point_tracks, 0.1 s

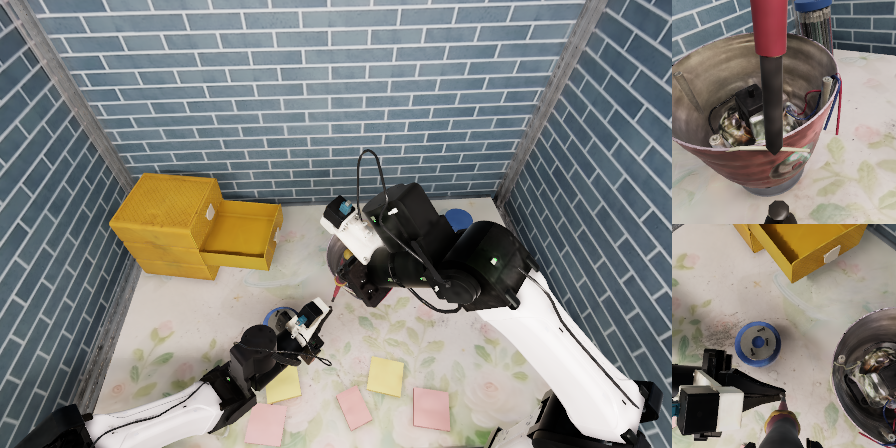R 20 72 568, -52 14 84, 64 -58 50, 22. L -21 184 730, 67 -43 60, 69 66 -29, 3. Camera 861, -1 -65 -76
0: (398.8, 265.8, 0.467)
1: (340.1, 277.5, 0.557)
2: (356.5, 260.5, 0.578)
10: (281.3, 351.1, 0.657)
11: (329.4, 317.3, 0.726)
12: (321.9, 309.3, 0.733)

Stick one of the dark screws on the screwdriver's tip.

0: (398.8, 265.8, 0.467)
1: (344.5, 272.9, 0.563)
2: (352.3, 264.9, 0.573)
10: (281.2, 351.1, 0.657)
11: (328.9, 316.8, 0.726)
12: (322.3, 309.7, 0.732)
